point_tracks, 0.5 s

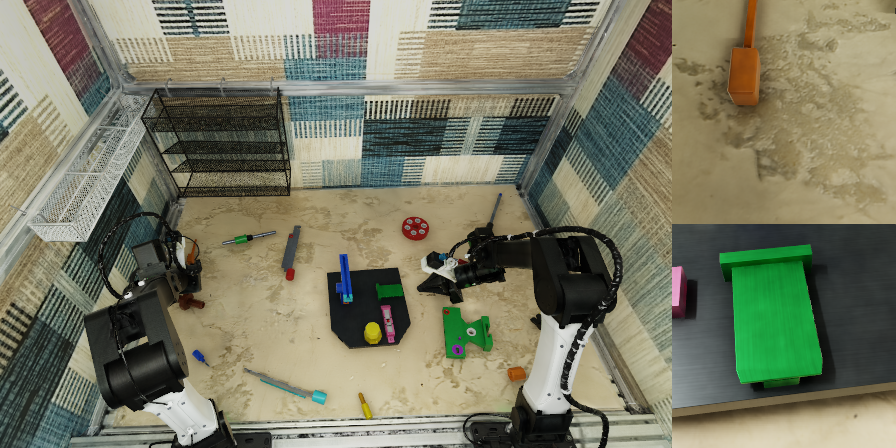R 224 165 960, -84 34 43, 4 -74 67, 0. L -378 131 947, -8 -1 100, 99 -9 8, 49. Camera 872, -1 -65 -76
0: (468.8, 275.1, 0.909)
1: (423.2, 291.4, 0.953)
2: (422.3, 284.8, 0.967)
10: (170.4, 283.2, 0.827)
11: (201.3, 273.9, 0.950)
12: (173.4, 276.7, 0.944)

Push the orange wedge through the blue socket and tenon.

10: (168.5, 269.7, 0.889)
11: (197.5, 260.1, 1.011)
12: (171.0, 261.9, 1.005)
